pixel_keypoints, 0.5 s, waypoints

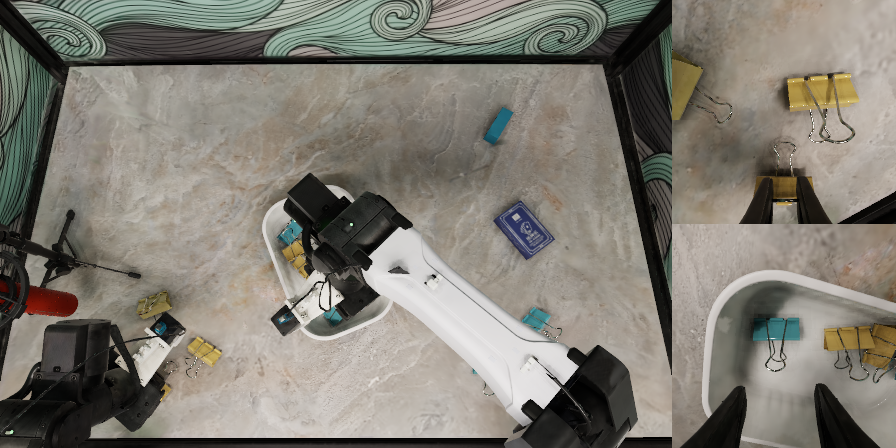R 2 102 657, -13 42 90, -62 -74 26, 46. L -277 232 667, 14 11 98, 81 56 -18, 19. Camera 753, -1 -30 -95

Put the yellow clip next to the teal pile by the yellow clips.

R516566520517632516489579517 L270757500334741498308707503
